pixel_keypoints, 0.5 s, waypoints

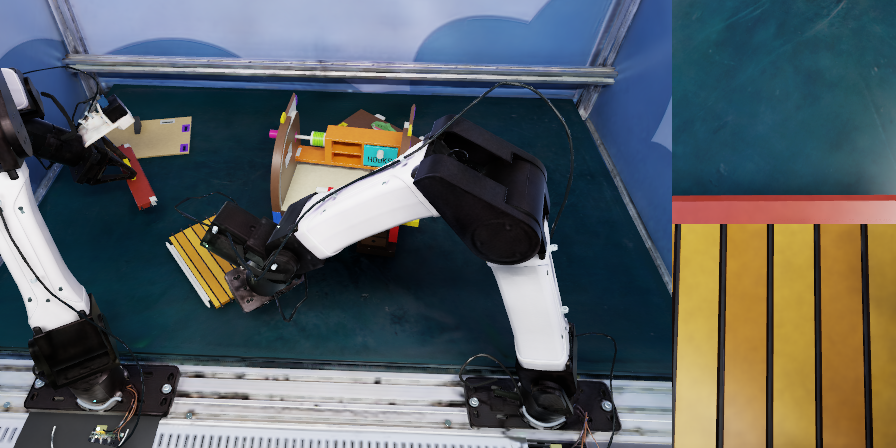R -130 103 814, -31 30 90, 80 -43 41, 22. L -387 -105 919, 60 21 77, 51 64 -57, 40. Camera 686, 0 -68 -74

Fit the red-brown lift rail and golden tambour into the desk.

R422570501409594511420586498 L224382500292419512289410488
